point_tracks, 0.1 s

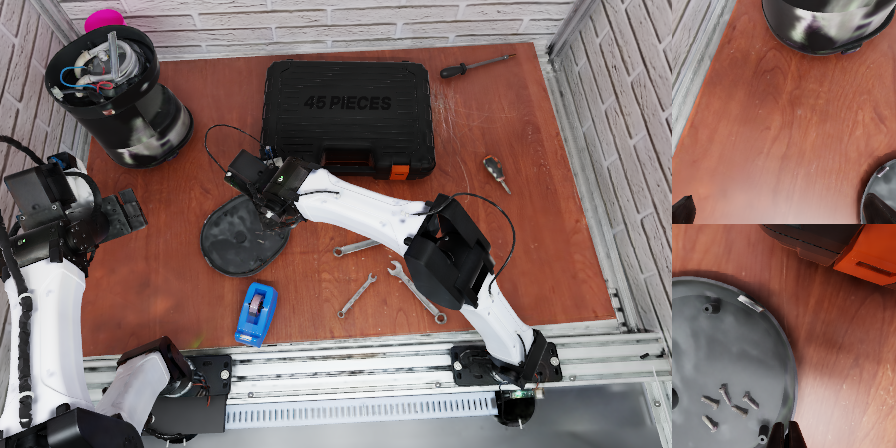R -104 -25 854, -14 8 99, 95 -29 15, 3. L -401 -15 741, -21 -20 96, 93 -35 13, 94. Camera 856, 1 -35 -94
0: (285.4, 204.2, 0.736)
1: (279.0, 213.0, 0.853)
2: (289.8, 209.8, 0.856)
10: (82.7, 229.9, 0.626)
11: (139.7, 203.9, 0.748)
12: (74.9, 226.7, 0.734)

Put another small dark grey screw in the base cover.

0: (265.9, 214.3, 0.760)
1: (261.8, 220.5, 0.877)
2: (270.7, 216.6, 0.880)
10: (82.6, 229.8, 0.626)
11: (139.7, 203.9, 0.748)
12: (74.9, 226.6, 0.734)
